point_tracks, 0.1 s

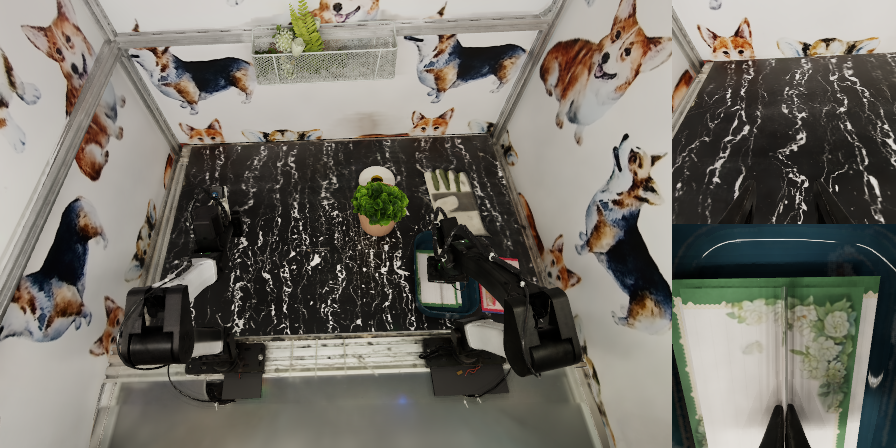R 294 145 1011, 6 34 94, 100 4 -7, 2. L -305 -39 1025, -5 -54 84, 100 -2 5, 40. Camera 983, -3 -52 -86
0: (451.3, 265.7, 0.898)
1: (436.9, 275.5, 1.012)
2: (445.0, 275.9, 1.010)
10: (219.5, 234.4, 0.924)
11: (239.5, 210.2, 1.026)
12: (217.9, 210.6, 1.023)

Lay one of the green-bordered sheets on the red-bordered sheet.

0: (455.7, 265.8, 0.876)
1: (441.4, 279.3, 0.986)
2: (448.9, 279.5, 0.985)
10: (219.6, 234.5, 0.924)
11: (239.4, 210.3, 1.026)
12: (218.1, 210.6, 1.023)
